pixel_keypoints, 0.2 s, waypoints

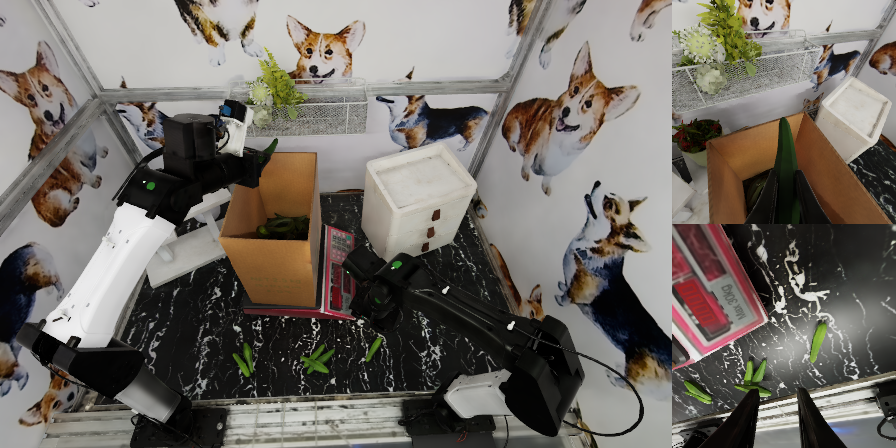R 73 227 749, -15 56 81, 87 46 -16, 33. L -157 -141 657, 43 -39 82, 90 26 -34, 15. Camera 854, -1 -65 -76

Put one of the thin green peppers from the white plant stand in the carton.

R543636551529658542544673533 L389422507436404507424400504
